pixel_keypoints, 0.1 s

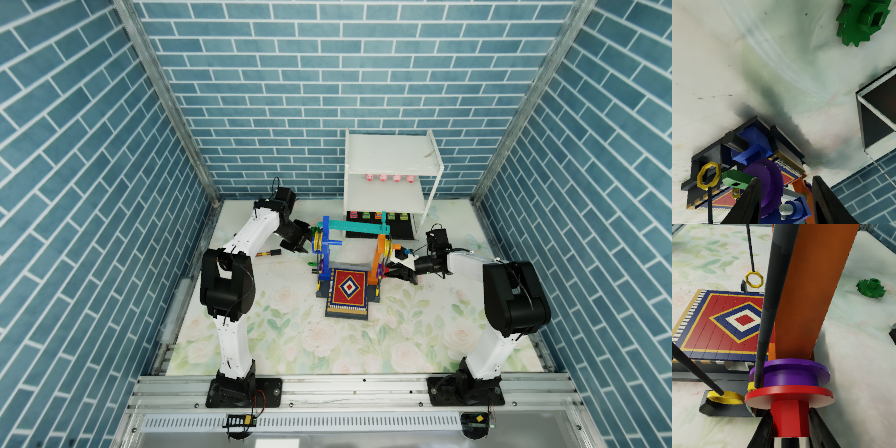R 173 155 918, -89 21 41, 7 -82 57, 24. L -94 75 934, 44 47 76, 47 -85 25, 37. Camera 892, 0 -63 -78

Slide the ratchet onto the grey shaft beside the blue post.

R588561500552573507551565493 L459505519480517526467539527
